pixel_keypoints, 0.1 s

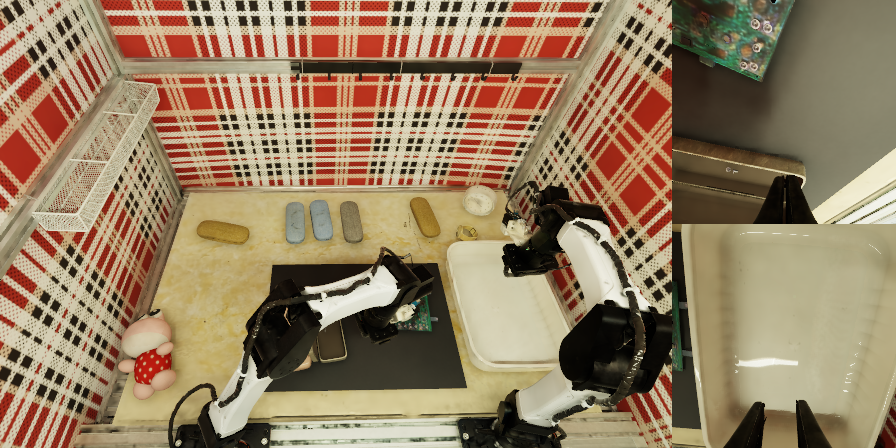R 420 113 848, -3 51 86, 99 -8 9, 20. L 72 260 851, -20 64 75, 38 75 -54, 4. Camera 895, 1 -64 -77

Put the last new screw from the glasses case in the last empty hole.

R702537500666572500684570500 L554625491543669489538661483
